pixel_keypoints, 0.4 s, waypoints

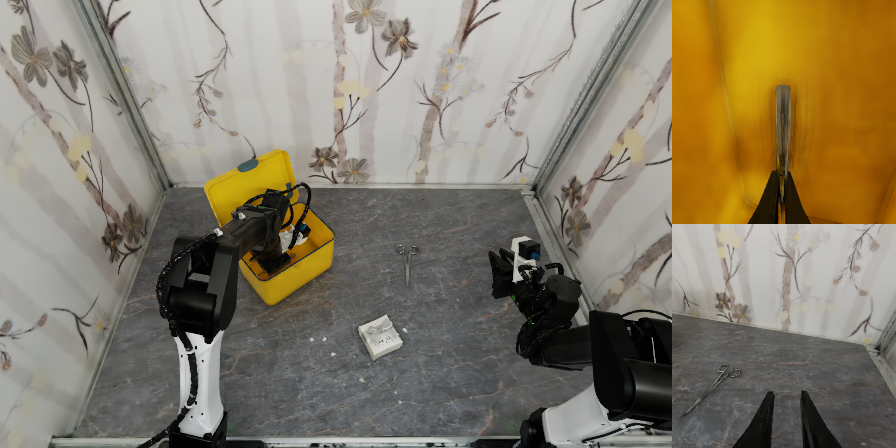R 369 73 901, -24 -66 71, 97 -20 14, 22. L -165 104 1016, -5 46 88, 61 71 -34, 5. Camera 879, 1 -64 -77

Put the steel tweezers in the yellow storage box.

R691610499653549500668544499 L432530501442573495431548505
